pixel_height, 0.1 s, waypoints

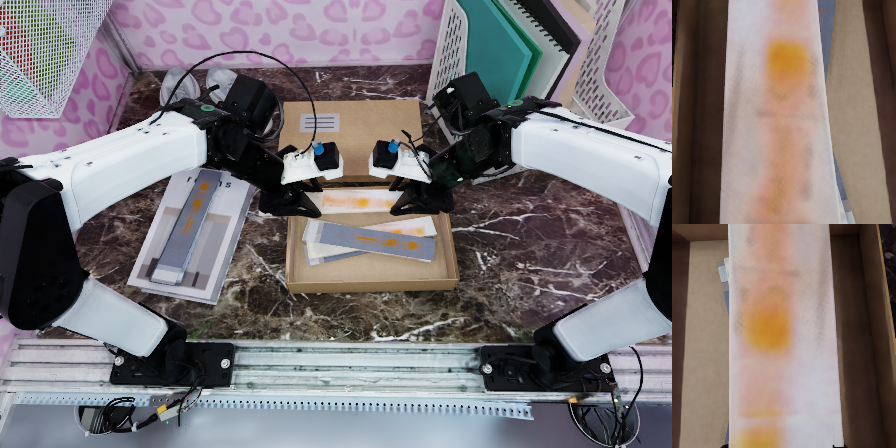R 78 580 367, -64 77 1, 3 2 100, 36. L -61 576 367, 63 77 -3, -4 -1 -100, 42. Camera 713, -4 87 49, 100 4 0

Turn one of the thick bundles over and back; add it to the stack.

R397195142507500500489 L314197146507500500483
